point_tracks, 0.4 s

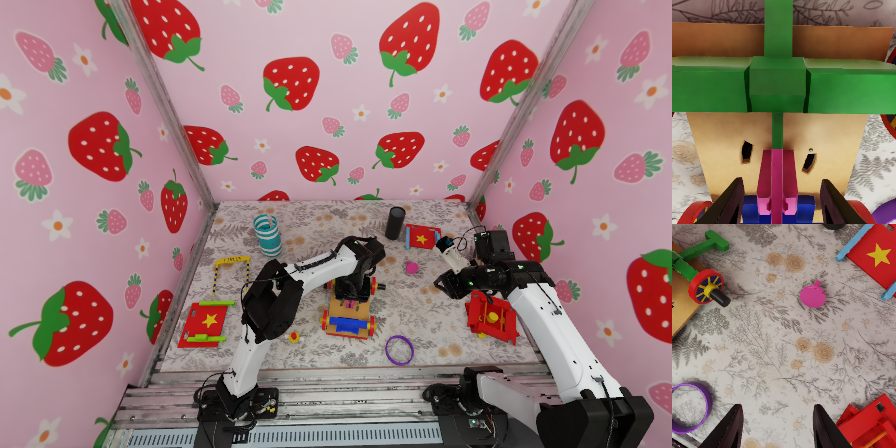R 303 158 765, -28 23 93, 85 -39 36, 48. L 48 237 864, 0 67 74, 99 8 -7, 51. Camera 863, 1 -67 -74
0: (476.9, 278.1, 0.654)
1: (435.5, 285.8, 0.753)
2: (452.6, 274.8, 0.777)
10: (353.0, 279.2, 0.775)
11: (362.5, 300.2, 0.861)
12: (340.2, 298.0, 0.866)

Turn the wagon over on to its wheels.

0: (477.0, 278.1, 0.653)
1: (435.5, 285.8, 0.753)
2: (452.7, 274.7, 0.777)
10: (352.3, 280.6, 0.780)
11: (361.6, 301.7, 0.865)
12: (339.3, 299.4, 0.870)
